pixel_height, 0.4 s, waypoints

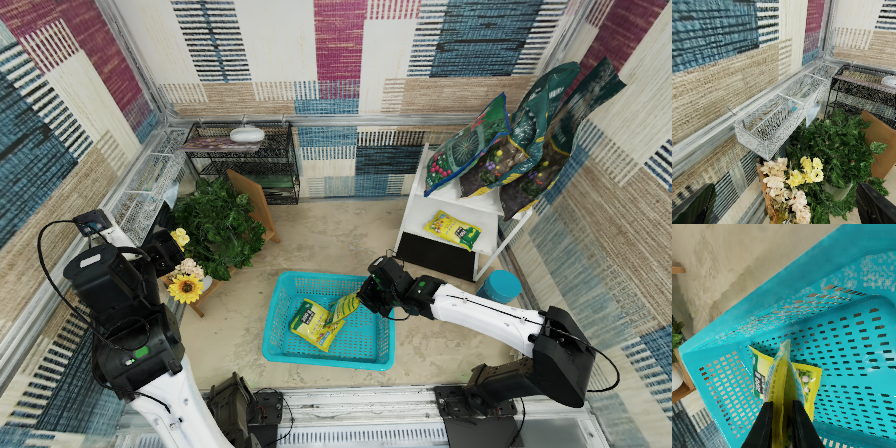R 66 769 349, -51 80 32, 66 60 -45, 15. L -376 420 298, -54 21 81, 83 0 55, 94. Camera 895, -1 78 63, 100 1 0

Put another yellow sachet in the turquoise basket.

R361298124498500496539 L132243475
